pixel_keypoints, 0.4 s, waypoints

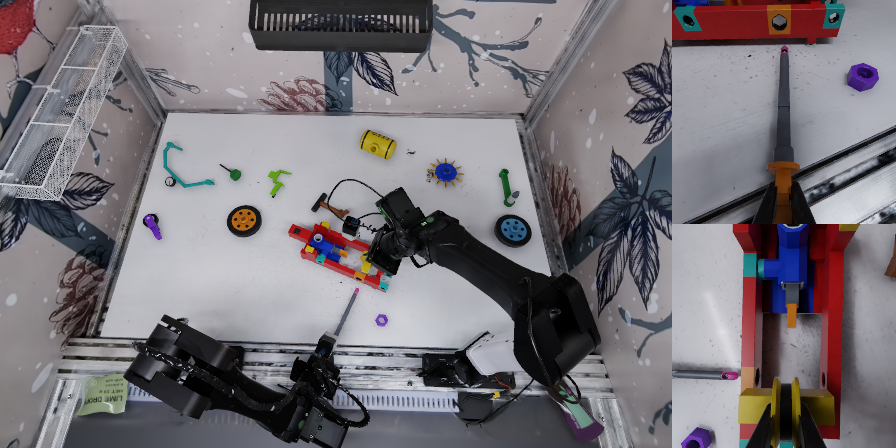R 83 76 876, -40 28 87, 40 -81 44, 16. L -16 285 850, 35 -43 83, 91 38 -19, 10. Camera 908, -1 -45 -89

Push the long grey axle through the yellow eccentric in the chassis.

R563532495531550500534539492 L470748496497685494489679492
